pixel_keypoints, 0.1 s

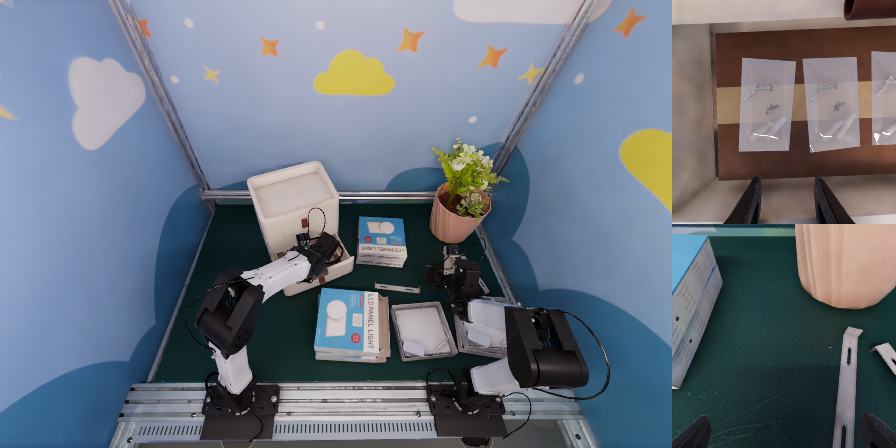R 366 153 953, 3 -29 96, 100 0 -3, 93. L -96 158 934, -19 21 96, 94 -25 24, 35. Camera 897, 1 -65 -76

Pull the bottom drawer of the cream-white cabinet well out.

R618592500 L476568503481567504462575501
